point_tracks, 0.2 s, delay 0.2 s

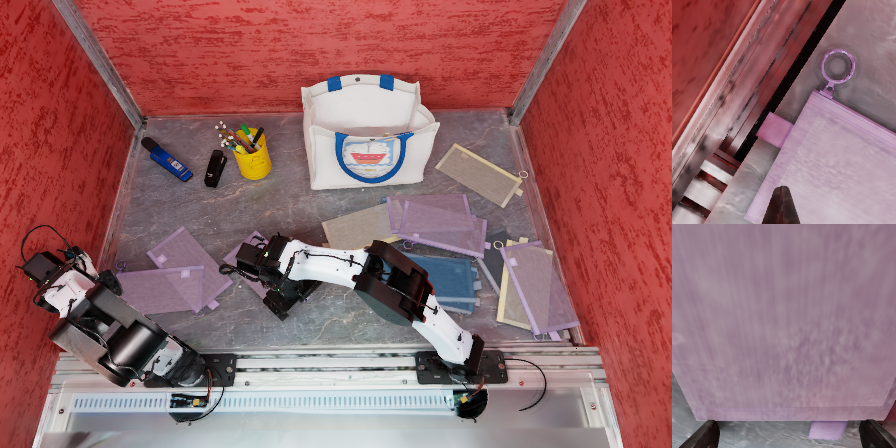R -94 188 995, 7 53 85, 69 -64 34, 83. L -542 168 975, -19 19 96, 83 -50 26, 0. Camera 982, -1 -47 -88
0: (288.9, 281.5, 0.894)
1: (281.4, 316.9, 0.978)
2: (312.3, 287.0, 1.013)
10: (87.9, 293.1, 0.859)
11: (112.0, 292.3, 0.978)
12: (103.8, 296.9, 0.973)

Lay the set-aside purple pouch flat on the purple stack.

0: (289.6, 280.4, 0.896)
1: (282.9, 316.3, 0.980)
2: (313.7, 285.9, 1.015)
10: (87.9, 293.2, 0.859)
11: (112.1, 292.4, 0.978)
12: (103.9, 296.9, 0.973)
